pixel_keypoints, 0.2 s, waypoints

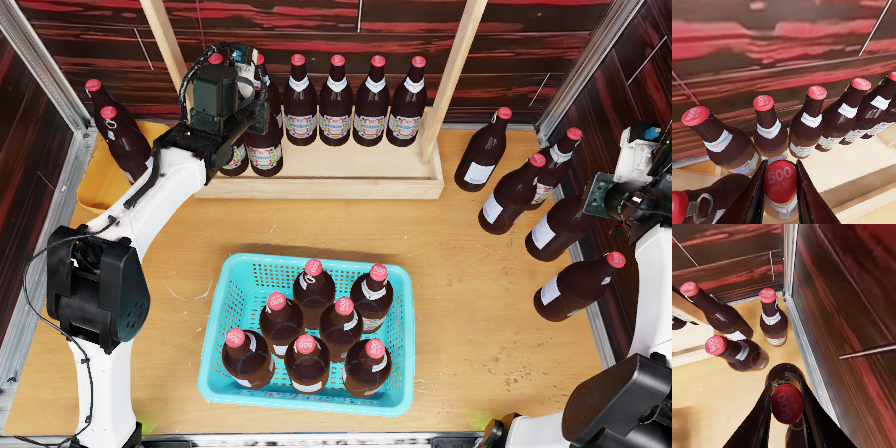R 446 -59 750, 15 -26 96, 97 23 -9, 29. L -153 -246 847, 21 -58 79, 97 23 -9, 29. Camera 867, 3 -48 -88

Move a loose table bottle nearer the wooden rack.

R791471492753447491765451494 L396346502440316501401304504
